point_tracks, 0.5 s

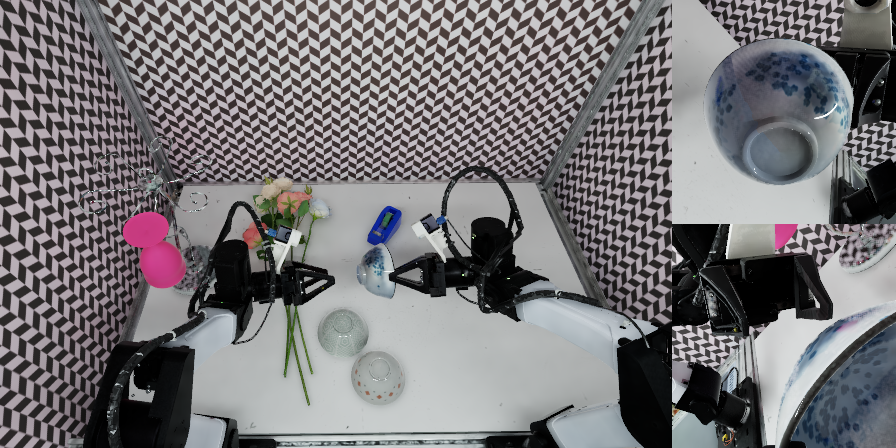R 115 101 751, -98 8 17, 16 -9 98, 2. L -23 107 775, 97 -11 21, 22 7 -97, 65. Camera 873, -1 -62 -78
0: (459.6, 272.1, 0.731)
1: (395.4, 277.3, 0.740)
2: (395.5, 274.7, 0.762)
10: (264.0, 285.7, 0.750)
11: (328.9, 281.9, 0.734)
12: (320.8, 273.2, 0.816)

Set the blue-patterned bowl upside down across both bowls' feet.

0: (459.4, 269.8, 0.730)
1: (395.1, 274.7, 0.741)
2: (395.3, 272.3, 0.760)
10: (264.0, 285.7, 0.750)
11: (328.9, 282.0, 0.733)
12: (320.7, 273.0, 0.817)
